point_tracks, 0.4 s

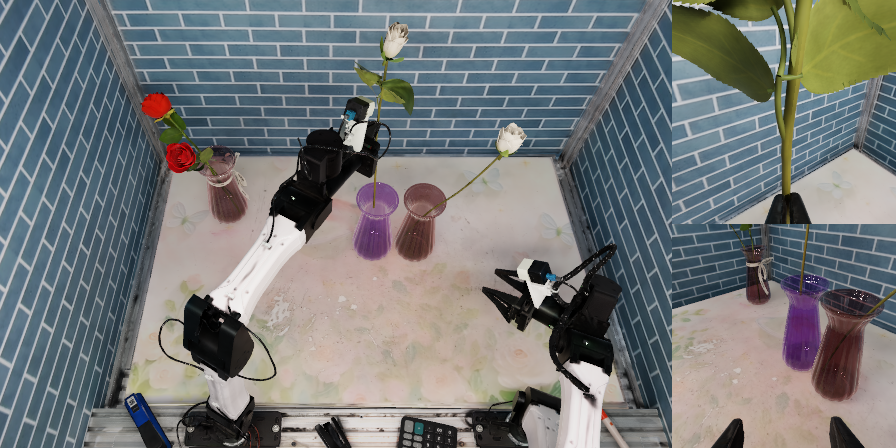R 316 117 1008, -76 -42 49, 63 -65 43, 46. L 73 -185 978, 56 -66 50, 83 48 -30, 3. Camera 1158, 0 -54 -84
0: (554.5, 313.7, 0.949)
1: (487.0, 294.7, 0.993)
2: (503.6, 271.4, 1.022)
10: (339.1, 165.2, 0.918)
11: (379.2, 130.3, 0.974)
12: (369.1, 125.3, 0.981)

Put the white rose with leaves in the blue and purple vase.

0: (554.5, 313.7, 0.949)
1: (487.0, 294.8, 0.993)
2: (503.6, 271.4, 1.022)
10: (337.3, 186.0, 0.947)
11: (376.1, 146.9, 0.995)
12: (367.5, 142.5, 1.001)
